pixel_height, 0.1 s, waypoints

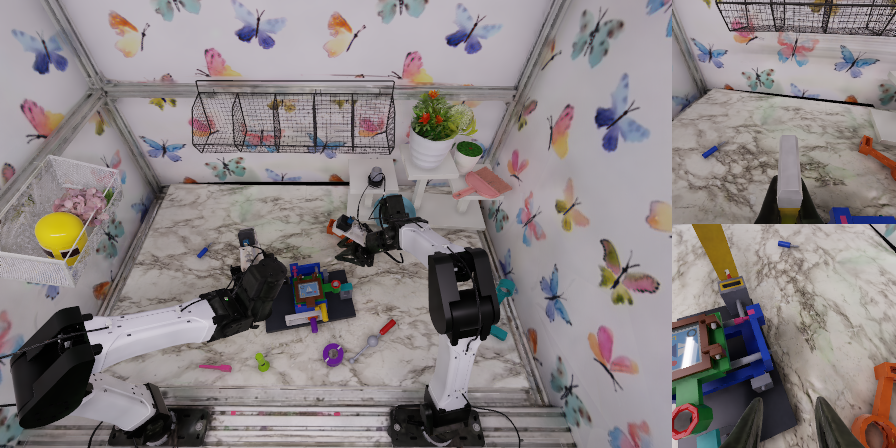R 23 752 523, -81 58 14, 17 0 98, 37. L -183 660 459, -20 24 95, 98 -1 21, 10. Camera 881, 1 77 63, 100 -1 0

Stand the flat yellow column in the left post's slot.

R342251130500501500499 L258253210498500503490
